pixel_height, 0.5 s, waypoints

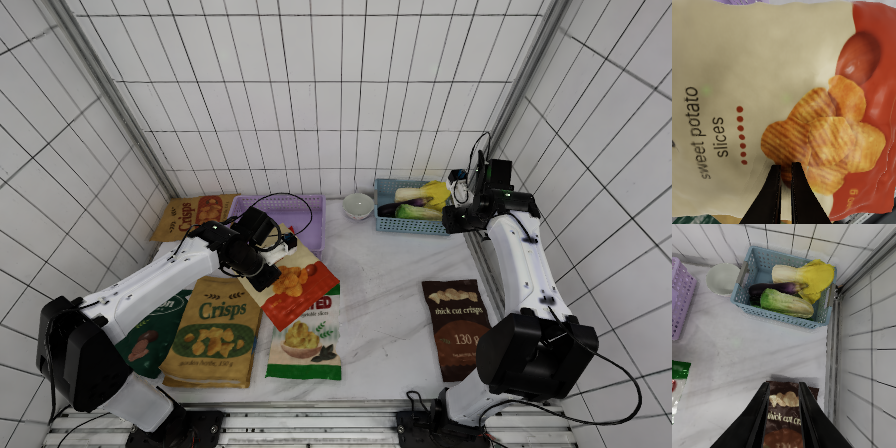R 300 551 479, -2 81 58, 99 -6 12, 32. L -171 649 364, 22 96 19, 66 0 -75, 6. Camera 801, 0 76 65, 100 0 0

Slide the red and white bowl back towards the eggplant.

R470231257489505505499 L296284152501515499497
